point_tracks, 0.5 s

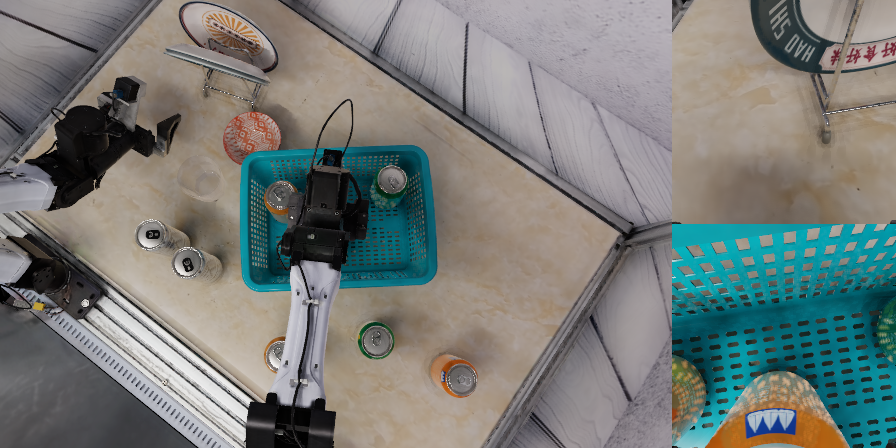R -11 -31 876, 6 -27 96, 99 11 -3, 84. L -358 -229 934, 41 -67 62, 87 50 -3, 88. Camera 960, 0 -18 -98
0: (324.9, 225.0, 0.761)
1: (302.2, 204.2, 0.877)
2: (358.0, 210.3, 0.875)
10: (112.2, 142.9, 0.860)
11: (178.2, 121.9, 0.932)
12: (131.5, 95.1, 0.935)

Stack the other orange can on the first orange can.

0: (324.8, 228.4, 0.770)
1: (301.6, 209.0, 0.887)
2: (357.3, 215.2, 0.885)
10: (112.2, 142.8, 0.860)
11: (178.2, 121.8, 0.932)
12: (131.5, 95.0, 0.935)
